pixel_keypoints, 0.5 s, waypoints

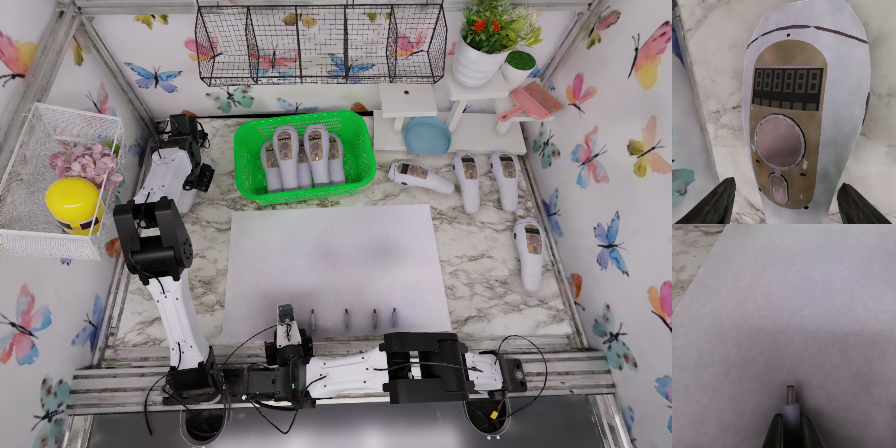R -121 239 853, -25 -45 86, 97 -11 23, 9. L -405 -123 987, -37 14 92, 89 31 32, 69. Camera 894, 2 -44 -90

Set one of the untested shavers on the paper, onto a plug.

R457708500445651501453649499 L354421517372447517337428516
